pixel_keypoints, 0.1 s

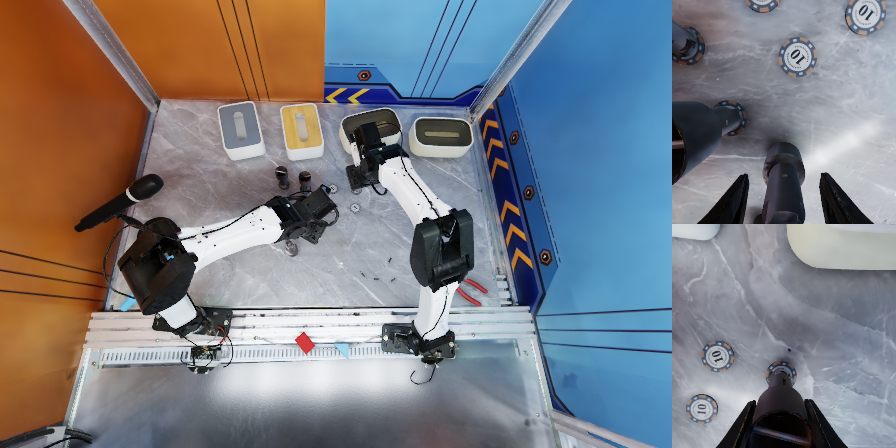R 70 -138 870, -15 1 99, 95 -29 15, 36. L -71 5 833, 12 4 99, 86 49 -12, 52. Camera 849, 5 -33 -94

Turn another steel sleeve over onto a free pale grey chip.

R534421501516435502529429500 L466502503484512504466496502
